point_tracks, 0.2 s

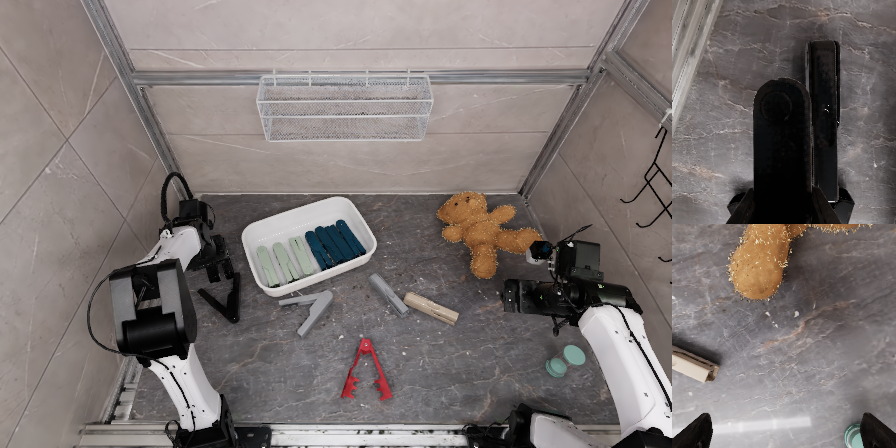R 421 164 786, 4 19 98, 100 6 -6, 91. L -343 97 955, -16 33 93, 92 -29 26, 30. Camera 879, -1 -64 -77
0: (555.6, 298.6, 0.668)
1: (499.5, 295.7, 0.789)
2: (550.7, 299.4, 0.783)
10: (201.0, 248.2, 0.844)
11: (218.8, 257.0, 0.962)
12: (200.3, 262.8, 0.949)

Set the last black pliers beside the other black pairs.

0: (555.6, 298.6, 0.668)
1: (499.4, 295.8, 0.789)
2: (550.7, 299.5, 0.783)
10: (194.4, 250.6, 0.887)
11: (208.8, 257.1, 1.005)
12: (196.7, 261.2, 0.996)
